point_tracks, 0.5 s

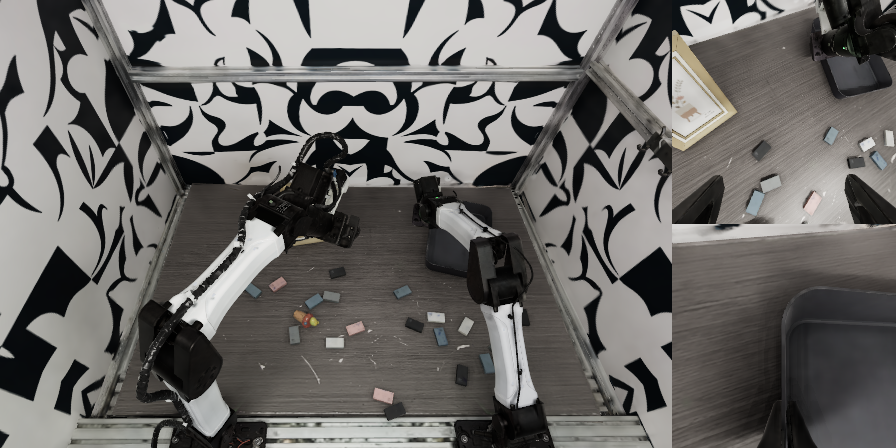R 299 -18 1131, 27 7 96, 96 10 -28, 2. L 5 4 812, 43 8 90, 85 29 -44, 86. Camera 900, 1 -62 -79
0: (430.3, 214.7, 1.016)
1: (427.4, 217.9, 1.134)
2: (434.6, 218.6, 1.128)
10: (312.2, 221.1, 0.704)
11: (359.1, 232.9, 0.789)
12: (318.7, 219.2, 0.835)

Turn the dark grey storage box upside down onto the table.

0: (427.4, 201.0, 0.935)
1: (417.9, 202.5, 1.055)
2: (424.6, 204.5, 1.053)
10: (312.1, 221.1, 0.704)
11: (359.0, 233.0, 0.789)
12: (318.8, 219.2, 0.835)
